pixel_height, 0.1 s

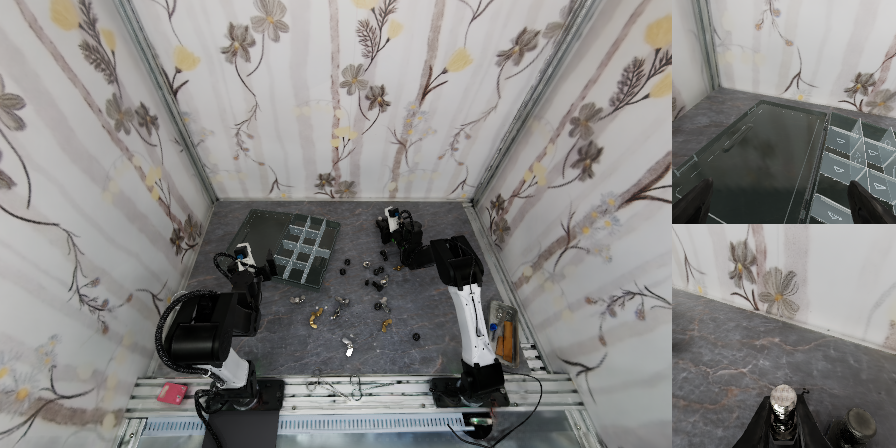R 198 876 732, -52 19 83, 85 1 53, 15. L -250 775 499, -11 16 98, 98 -12 13, 93. Camera 907, 1 77 63, 100 -2 0

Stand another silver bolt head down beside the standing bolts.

R381222031500500500513 L255256132
